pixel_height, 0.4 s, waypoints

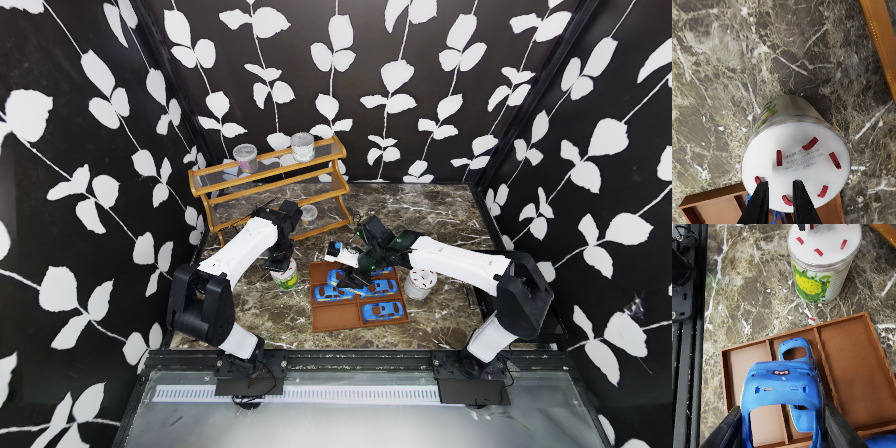R 22 725 364, -67 74 -4, 11 16 98, 50. L -164 745 412, -11 99 7, 15 -6 99, 15. Camera 873, 1 79 61, 100 -1 0

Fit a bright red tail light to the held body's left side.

R341277148500500500459 L278265127501498505501
